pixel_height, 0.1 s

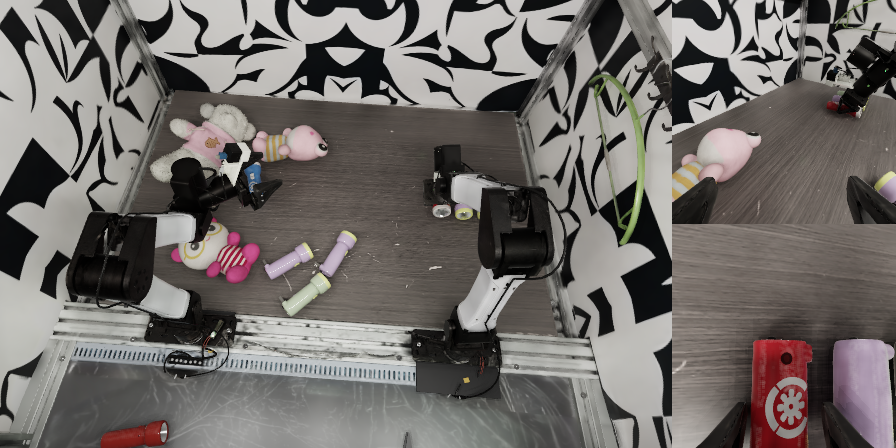R 308 893 575, 20 87 46, 98 -20 -4, 50. L -146 743 540, 84 9 54, 54 -1 -84, 87. Camera 918, 2 88 47, 100 -2 0

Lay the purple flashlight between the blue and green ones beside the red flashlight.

R441181087501494500502 L267170175500500500501
